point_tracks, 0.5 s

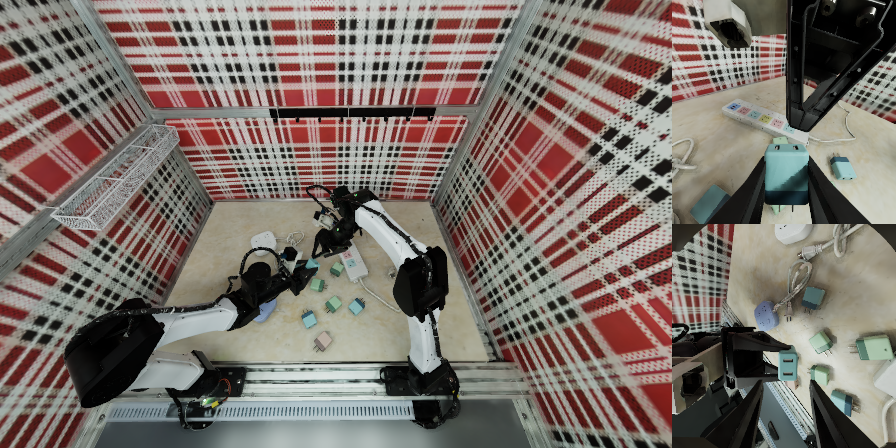R -48 97 699, -60 66 46, 65 6 76, 50. L -83 139 716, 75 -32 57, 65 49 -58, 39. Camera 796, -1 -64 -77
0: (344.0, 230.2, 0.644)
1: (312.9, 254.9, 0.673)
2: (328.3, 253.8, 0.726)
10: (277.2, 284.1, 0.647)
11: (315.9, 272.1, 0.698)
12: (305.4, 261.3, 0.733)

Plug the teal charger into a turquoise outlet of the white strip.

0: (343.7, 230.7, 0.646)
1: (312.7, 255.3, 0.675)
2: (328.1, 254.3, 0.728)
10: (277.2, 284.2, 0.647)
11: (312.2, 268.7, 0.711)
12: (308.7, 265.1, 0.723)
